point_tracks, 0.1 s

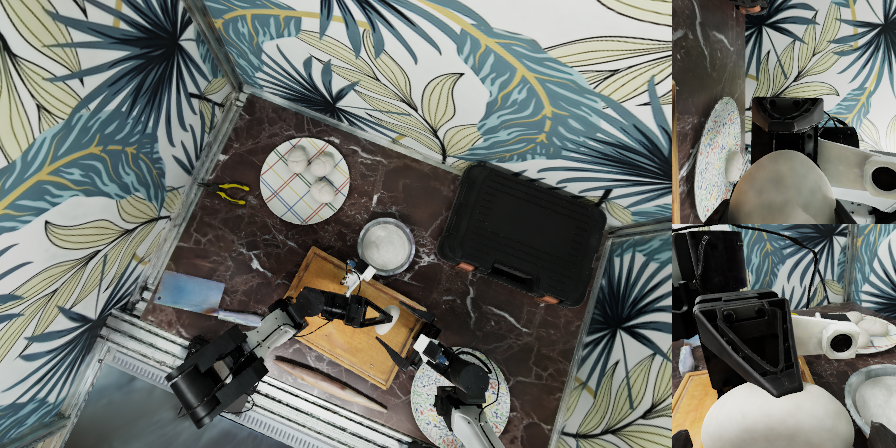R 128 224 743, -81 -58 13, 59 -79 16, 90. L 109 210 745, 97 23 0, 5 -19 -98, 52. Camera 909, 0 -15 -99
0: (437.6, 356.5, 0.728)
1: (378.8, 343.7, 0.735)
2: (406.3, 303.0, 0.752)
10: (332.6, 305.0, 0.745)
11: (387.3, 318.3, 0.710)
12: (381.3, 315.6, 0.781)

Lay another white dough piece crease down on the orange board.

0: (434.7, 353.2, 0.726)
1: (376.0, 339.2, 0.732)
2: (405.0, 299.0, 0.745)
10: (331.9, 305.8, 0.739)
11: (386.4, 319.6, 0.706)
12: (382.2, 316.5, 0.765)
